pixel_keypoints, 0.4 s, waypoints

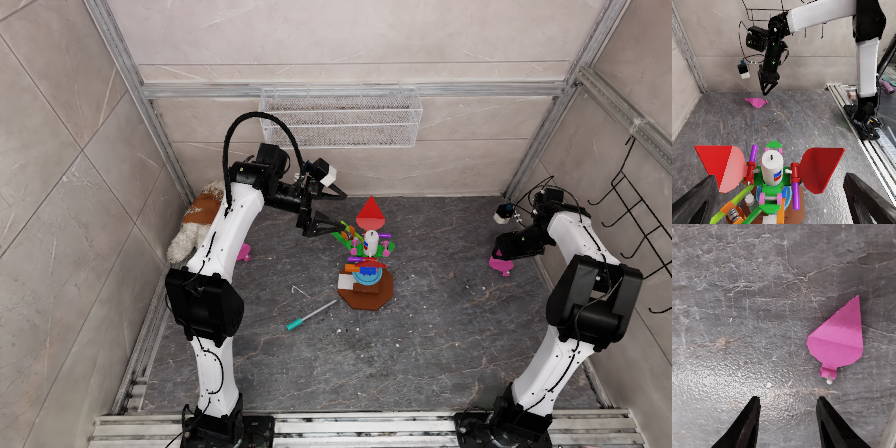R 471 83 949, -14 39 91, 97 -12 21, 42. L 8 -29 745, 96 24 17, -7 75 -66, 91. Camera 897, 0 -64 -77

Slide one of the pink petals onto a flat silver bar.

R698527531664557528688556517 L451460500502510497505453503
